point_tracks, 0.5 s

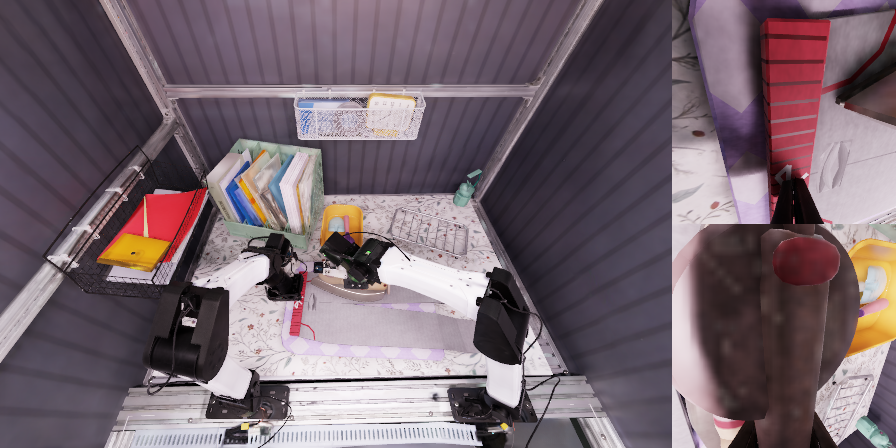R 57 137 751, 2 17 98, 4 -98 17, 24. L -119 228 774, 33 61 72, 94 -17 -28, 0. Camera 798, 0 -63 -78
0: (357.4, 269.5, 0.633)
1: (354.5, 276.7, 0.747)
2: (354.9, 261.8, 0.755)
10: (278.6, 280.3, 0.687)
11: (300.6, 297.1, 0.771)
12: (294.8, 297.6, 0.777)

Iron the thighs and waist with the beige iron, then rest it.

0: (352.9, 269.5, 0.633)
1: (350.8, 272.7, 0.749)
2: (351.0, 266.0, 0.753)
10: (279.0, 283.1, 0.694)
11: (301.3, 300.1, 0.775)
12: (295.5, 300.7, 0.781)
